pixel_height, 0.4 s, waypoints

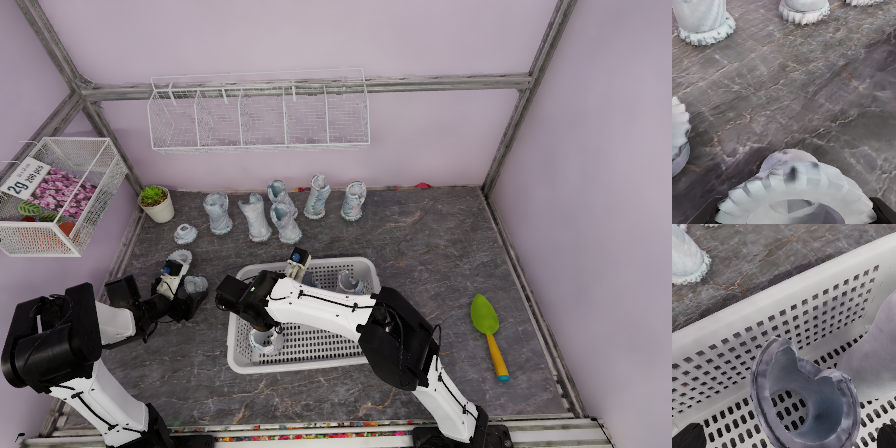R -89 748 419, 27 70 66, 92 3 -40, 88. L -387 843 481, 44 51 74, 86 1 -51, 69. Camera 876, -1 77 64, 100 1 0

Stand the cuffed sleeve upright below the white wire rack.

R304293093499499500501 L193289034500500500458
